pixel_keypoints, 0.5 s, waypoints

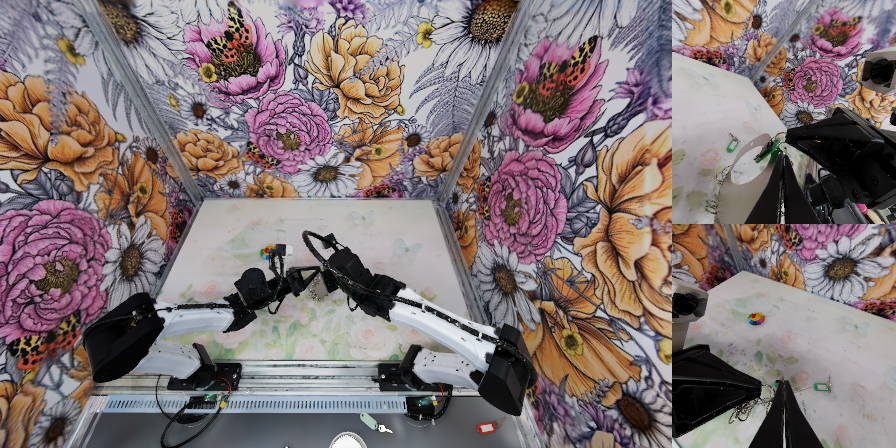R -21 117 758, -43 -20 88, 86 -39 33, 2. L -60 136 762, 87 -35 34, 36 0 -93, 2. Camera 875, 0 -65 -76

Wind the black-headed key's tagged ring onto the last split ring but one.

R512591500491561496494558492 L442595498480569502479568492
